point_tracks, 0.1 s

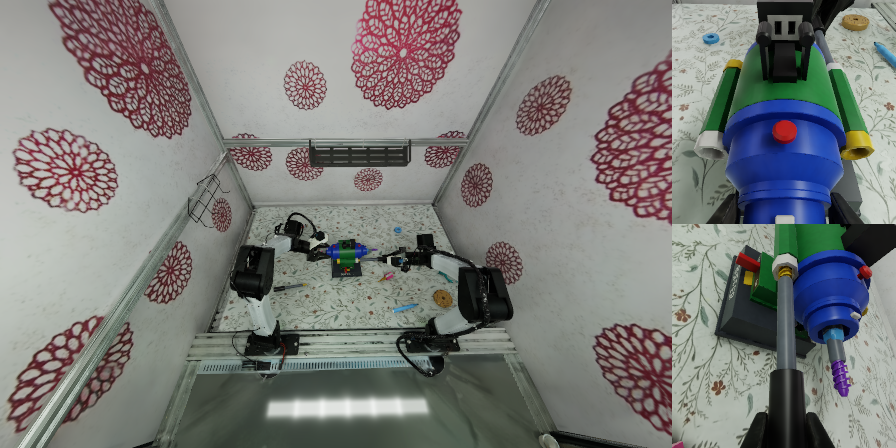R 223 157 884, -85 10 52, -5 -99 11, 20. L -40 127 900, 90 24 35, 5 76 -65, 51. Camera 878, 0 -65 -76
0: (413.5, 258.6, 0.821)
1: (385.8, 263.4, 0.882)
2: (385.1, 254.4, 0.886)
10: (302.0, 246.4, 0.858)
11: (327.5, 258.3, 0.877)
12: (327.1, 245.1, 0.923)

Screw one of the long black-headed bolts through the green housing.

0: (413.3, 258.3, 0.818)
1: (385.3, 260.7, 0.880)
2: (385.0, 256.2, 0.882)
10: (302.0, 246.4, 0.858)
11: (327.3, 254.4, 0.891)
12: (327.2, 248.8, 0.910)
